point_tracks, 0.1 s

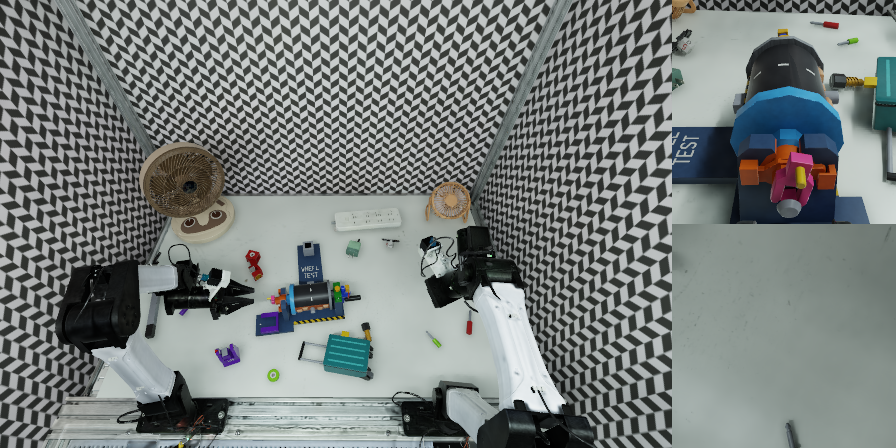R 237 157 756, -17 29 94, 91 -33 26, 0. L -230 190 824, 98 1 19, 12 76 -64, 27. Camera 871, -1 -64 -77
0: (460.4, 283.1, 0.643)
1: (430.0, 290.0, 0.754)
2: (436.8, 286.8, 0.759)
10: (201.1, 297.2, 0.801)
11: (248.7, 303.9, 0.809)
12: (249.8, 287.6, 0.839)

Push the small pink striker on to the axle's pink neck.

0: (460.4, 283.0, 0.643)
1: (430.0, 290.0, 0.754)
2: (436.8, 286.8, 0.759)
10: (202.3, 296.9, 0.798)
11: (250.1, 304.6, 0.809)
12: (251.2, 288.0, 0.839)
